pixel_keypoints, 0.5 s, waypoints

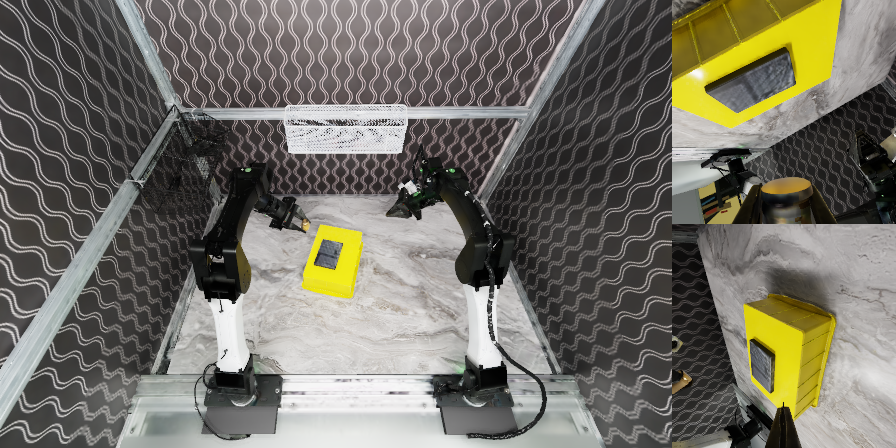R 178 -35 927, -72 35 60, 67 55 49, 0. L -97 4 854, 71 45 55, 40 -89 21, 28. Camera 889, 0 -63 -78

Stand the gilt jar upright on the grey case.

R586463500550481497556488502 L458494595491516564487530550
